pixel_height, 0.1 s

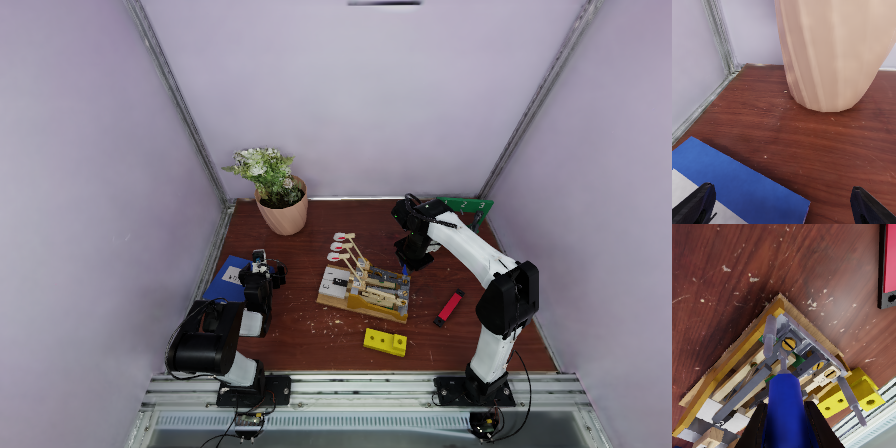R 213 726 432, 0 100 -1, 50 -1 -87, 23. L -257 789 482, -18 28 94, 98 8 17, 86. Camera 884, -1 77 64, 100 1 0

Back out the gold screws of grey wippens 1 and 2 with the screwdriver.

R409268163502502500489 L264265095500500500500
